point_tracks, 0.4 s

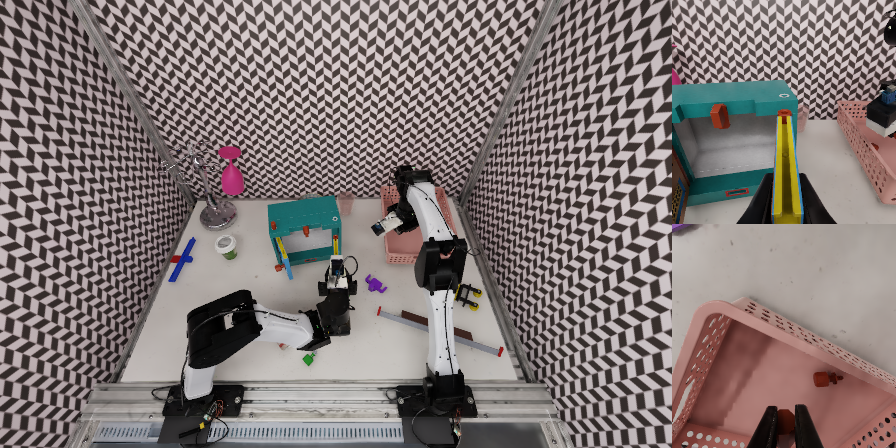R 213 22 963, -2 57 82, -48 -72 50, 14. L 1 108 807, -4 -78 63, 100 -4 2, 14. Camera 878, -1 -64 -77
0: (406.5, 208.7, 0.865)
1: (401.7, 234.3, 0.955)
2: (395.9, 227.0, 0.971)
10: (338.2, 302.0, 0.732)
11: (342.4, 261.8, 0.808)
12: (330.5, 262.2, 0.807)

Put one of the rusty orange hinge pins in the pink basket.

0: (407.0, 215.8, 0.896)
1: (403.3, 240.6, 0.983)
2: (397.8, 234.6, 0.999)
10: (338.2, 302.0, 0.732)
11: (340.0, 261.9, 0.808)
12: (333.0, 262.1, 0.807)
